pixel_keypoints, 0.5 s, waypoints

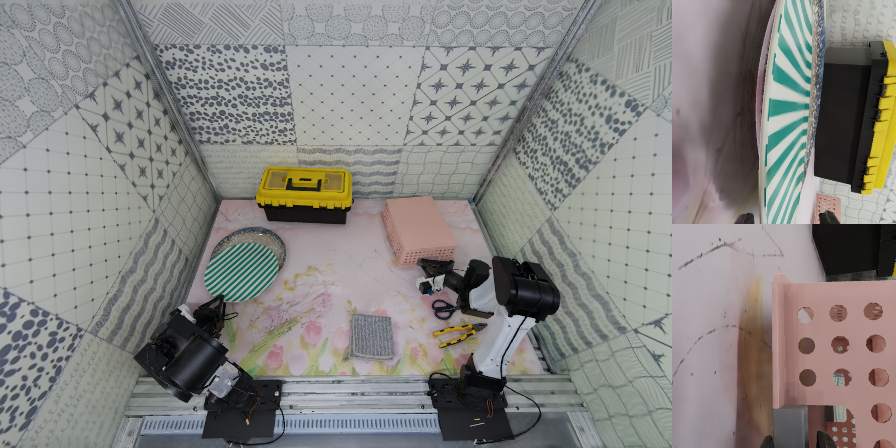R 313 141 974, -63 -40 67, -1 -85 -52, 21. L -360 247 863, 15 -53 84, 9 -84 -54, 28. Camera 882, 1 -63 -77

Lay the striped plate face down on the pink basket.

R622586490590574494589563506 L372652538391600538392612531
